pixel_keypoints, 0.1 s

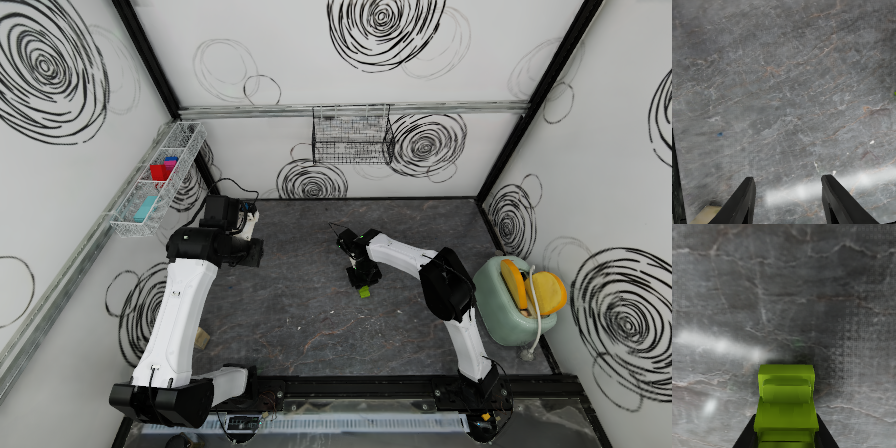R 91 210 941, 3 65 76, 95 -24 17, 31. L -218 75 720, 9 18 98, 99 12 -11, 44. Camera 885, -1 -64 -77

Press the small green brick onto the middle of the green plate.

R528565499522594502528590496 L396537500430545500405541501
